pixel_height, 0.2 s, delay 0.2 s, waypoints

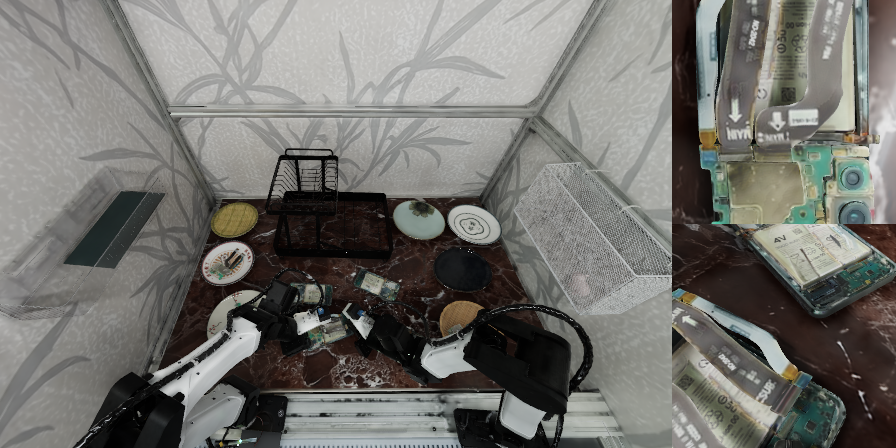R 39 776 261, -68 51 52, 61 0 79, 0. L -83 760 228, 42 90 14, 34 -1 -94, 60. Camera 795, 0 77 64, 100 0 0

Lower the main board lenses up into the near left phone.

R350326014499499498500 L307336029500499500494
